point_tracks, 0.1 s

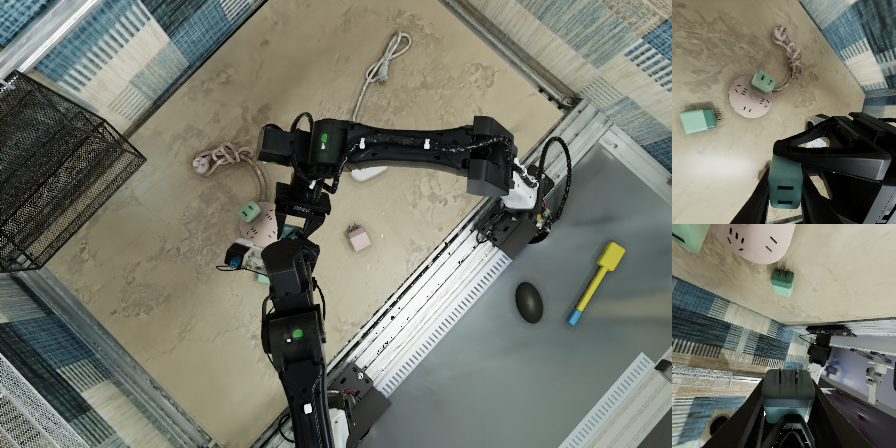R -85 21 838, -29 83 48, 95 20 24, 39. L -80 33 824, -10 -52 85, 30 -83 -47, 26. Camera 1011, 0 -8 -100
0: (308.2, 180.0, 0.781)
1: (276.5, 232.0, 0.831)
2: (306.6, 238.0, 0.845)
10: (294.8, 281.4, 0.722)
11: (296.7, 231.3, 0.813)
12: (290.5, 251.1, 0.835)

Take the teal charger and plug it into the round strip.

0: (308.2, 180.0, 0.781)
1: (269.7, 230.7, 0.827)
2: (313.1, 239.3, 0.848)
10: (294.8, 281.4, 0.722)
11: (294.9, 237.0, 0.819)
12: (292.2, 245.6, 0.829)
